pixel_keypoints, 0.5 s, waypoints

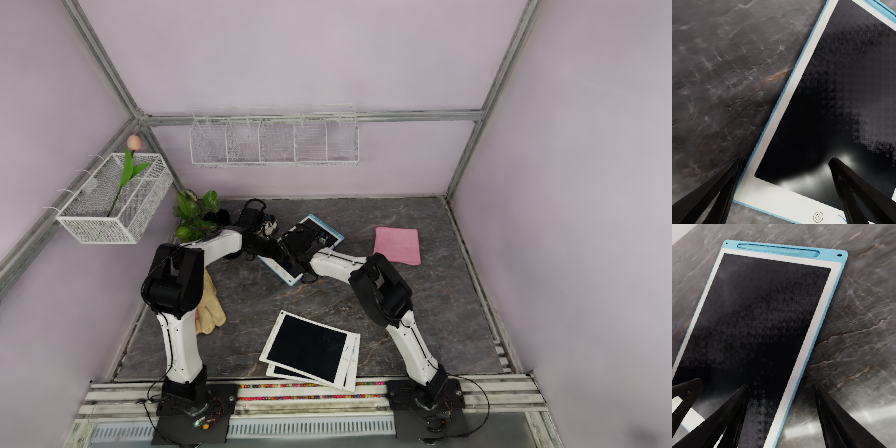R -86 133 988, -1 8 100, 91 41 -2, 68. L -236 99 1023, 24 27 93, 95 14 -28, 90. Camera 874, 0 -64 -77

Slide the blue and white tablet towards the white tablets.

R474559512468547511487562511 L421531509450543508425535508
